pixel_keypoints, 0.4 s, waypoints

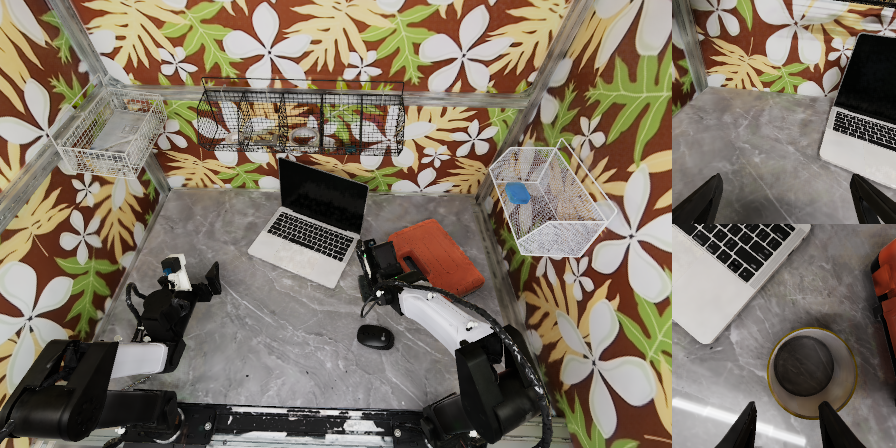R 99 160 888, -12 12 99, 97 -21 14, 45. L -363 114 869, 3 -68 73, 99 -6 -9, 94. Camera 888, 0 -61 -79

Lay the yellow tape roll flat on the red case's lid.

R537583549517587541536579542
